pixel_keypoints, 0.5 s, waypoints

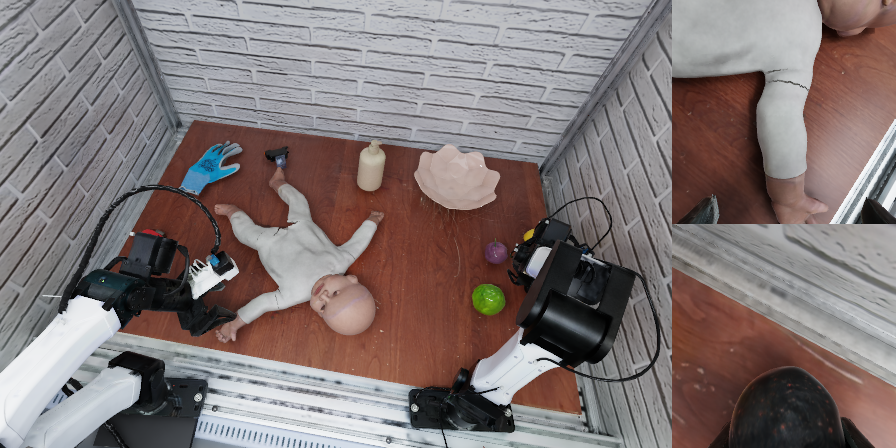R 493 140 898, 53 31 79, 33 78 -53, 48. L -230 159 766, 57 26 78, 48 67 -57, 73. Camera 846, 2 -56 -83

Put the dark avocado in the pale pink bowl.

R706559448703560453720593455 L335607500395643502383592498
